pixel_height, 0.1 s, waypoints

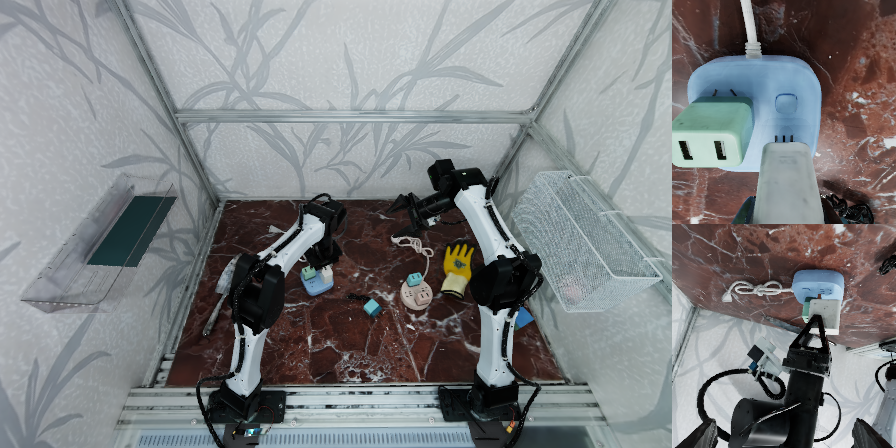R 172 622 505, -77 64 -1, 18 21 -96, 73. L -33 763 439, 2 100 -2, 89 -1 45, 30. Camera 864, 1 78 63, 100 -1 0

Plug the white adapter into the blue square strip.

R393223242499500500501 L324269091497500501487
